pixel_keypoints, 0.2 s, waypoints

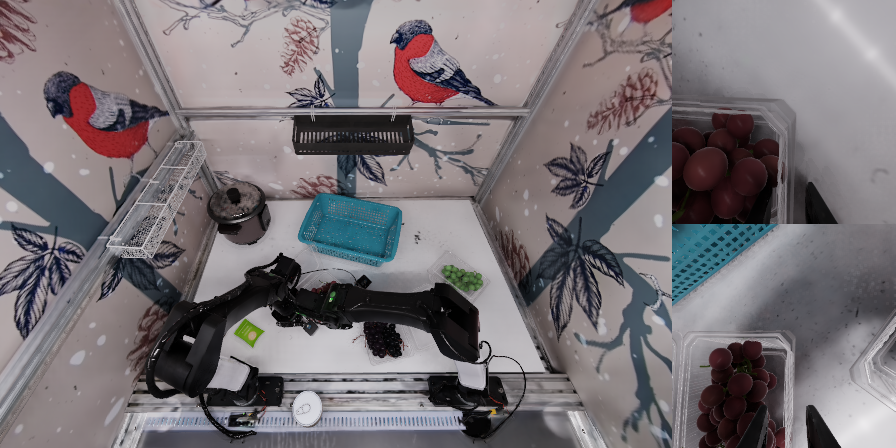R 17 239 832, 12 10 99, 70 70 -16, 23. L -107 293 851, 35 62 70, -66 70 -29, 19. Camera 880, 0 -64 -77

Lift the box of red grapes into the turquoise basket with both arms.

R502630503500609503512627501 L448615500461649499472630502
